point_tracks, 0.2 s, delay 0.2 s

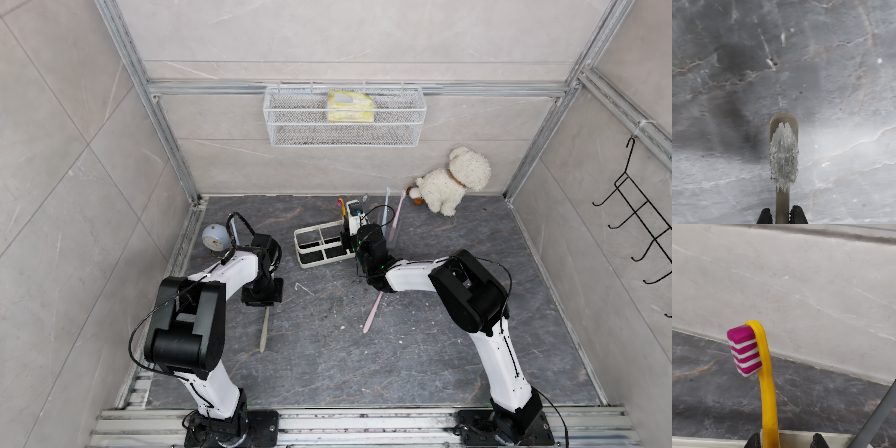R 42 -17 987, -27 -65 71, 96 -26 13, 26. L -188 219 915, 0 59 81, 100 -1 0, 6. Camera 885, 1 -64 -77
0: (363.3, 246.1, 0.901)
1: (342.8, 220.2, 0.984)
2: (357.4, 216.2, 0.989)
10: (259.9, 283.5, 0.818)
11: (272.7, 302.8, 0.915)
12: (263.3, 302.9, 0.914)

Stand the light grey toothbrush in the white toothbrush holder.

0: (370.3, 251.5, 0.865)
1: (349.0, 225.0, 0.951)
2: (364.2, 221.2, 0.957)
10: (264.7, 271.3, 0.774)
11: (279.3, 283.4, 0.883)
12: (271.9, 283.3, 0.884)
